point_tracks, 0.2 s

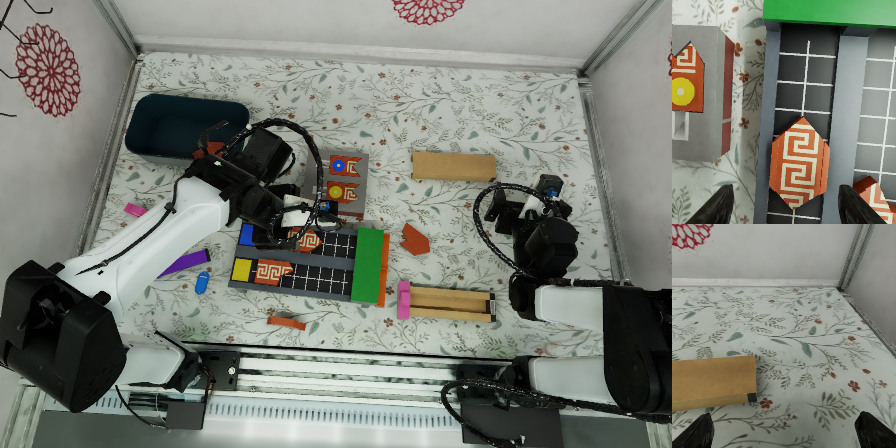R 376 -63 779, 19 -78 60, 98 15 -11, 92. L -78 7 729, 36 29 89, -4 95 -29, 67. Camera 800, 2 -33 -94
0: (529.9, 240.9, 0.708)
1: (494.6, 188.7, 0.785)
2: (552.6, 196.7, 0.773)
10: (260.6, 206.8, 0.622)
11: (292.8, 250.3, 0.716)
12: (296.4, 206.1, 0.742)

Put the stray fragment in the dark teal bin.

0: (529.9, 240.9, 0.708)
1: (494.6, 188.6, 0.785)
2: (552.7, 196.7, 0.773)
10: (265.6, 208.6, 0.624)
11: (293.4, 255.0, 0.715)
12: (299.6, 211.5, 0.744)
